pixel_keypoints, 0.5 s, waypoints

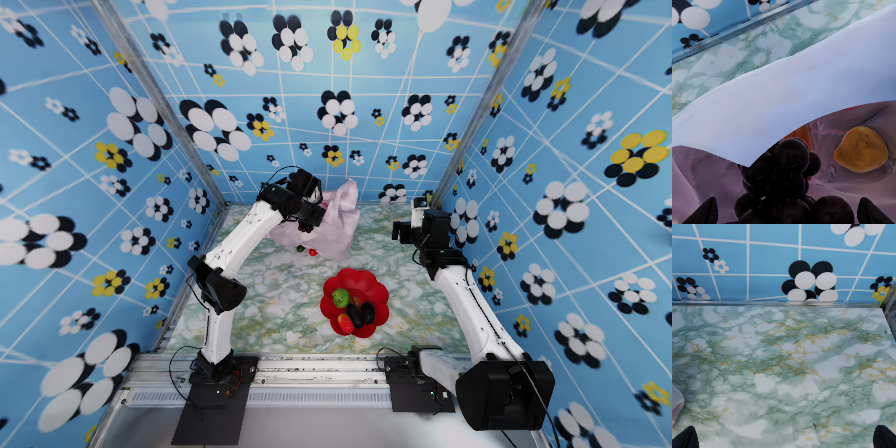R 253 3 703, -1 -35 94, 100 -1 0, 92. L -93 -35 742, 15 10 98, 92 35 -18, 77. Camera 799, 0 -64 -77

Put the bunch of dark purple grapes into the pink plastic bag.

R585523500 L487500661499512641487503631
